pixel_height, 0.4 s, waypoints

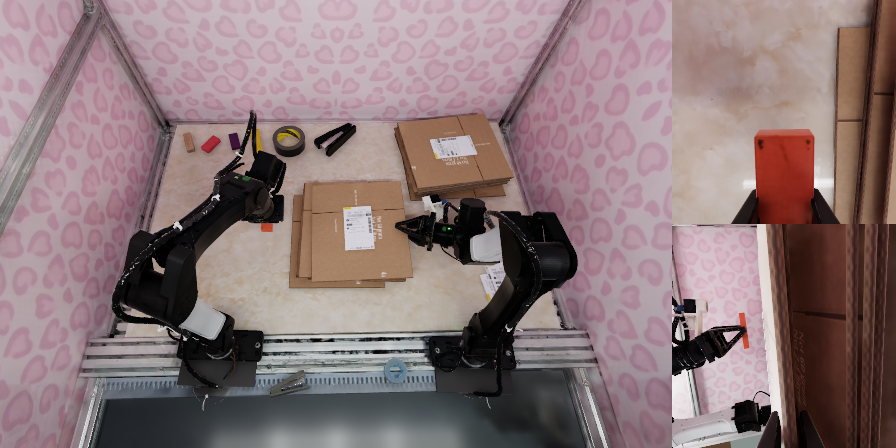R 186 869 461, -93 23 30, 22 97 -7, 11. L -167 834 478, -2 94 33, 100 2 1, 29. Camera 941, 1 88 48, 100 -1 0

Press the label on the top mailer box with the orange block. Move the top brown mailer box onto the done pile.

R401227070498501501489 L269217097499502500484
